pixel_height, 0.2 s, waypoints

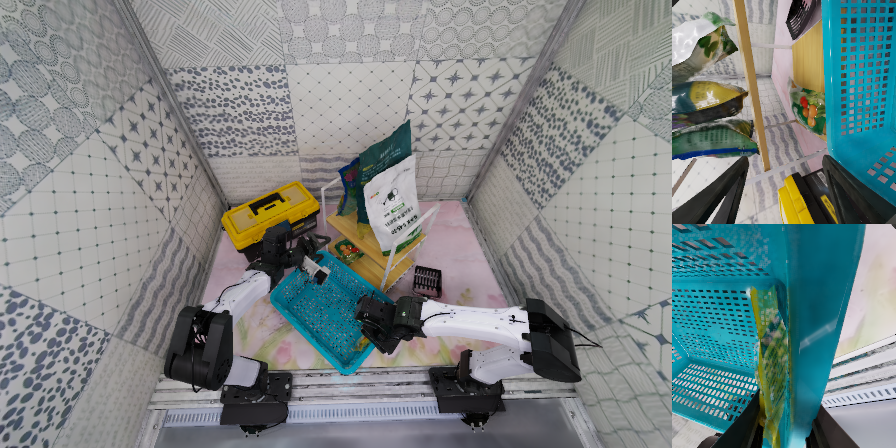R 95 803 217, -23 97 8, 73 23 -65, 31. L -51 701 468, 77 37 51, -32 93 -20, 79. Camera 894, -1 78 63, 100 1 0

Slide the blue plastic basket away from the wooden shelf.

R379342091499481500480 L324249193
